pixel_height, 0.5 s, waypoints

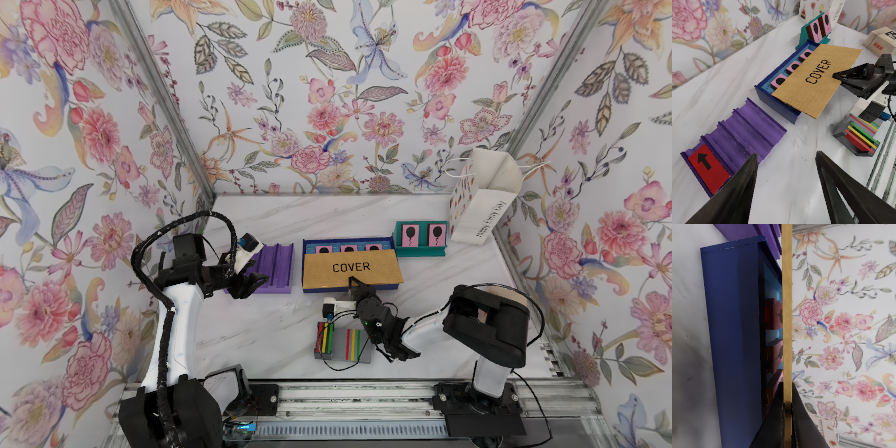R 47 770 421, -33 23 92, -3 -97 23, 6. L -206 670 397, 57 63 52, 68 0 -74, 62. Camera 881, 0 77 64, 100 0 0

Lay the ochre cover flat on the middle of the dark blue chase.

R352281111500502501494 L258271210500500501501
